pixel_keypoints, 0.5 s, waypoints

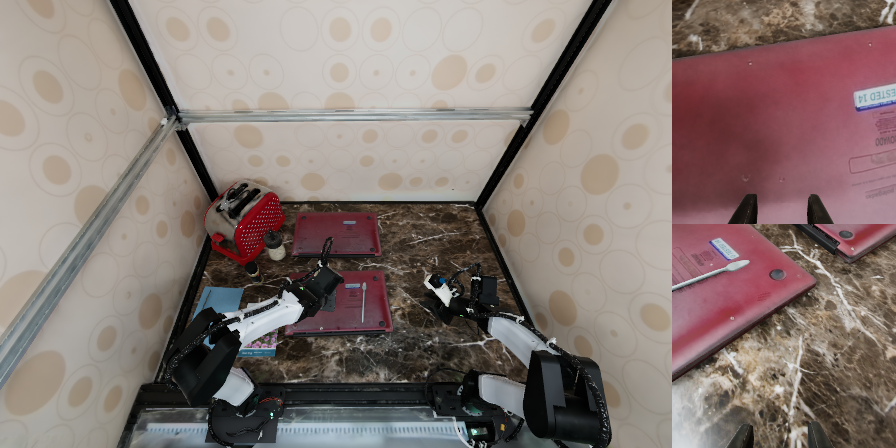R 286 239 884, -63 1 78, 61 -62 50, 33. L -42 231 891, 12 16 98, 99 8 -13, 29. Camera 907, 0 -63 -77

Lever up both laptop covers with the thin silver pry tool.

R626625500585624497594601503 L532617523540600524522598521
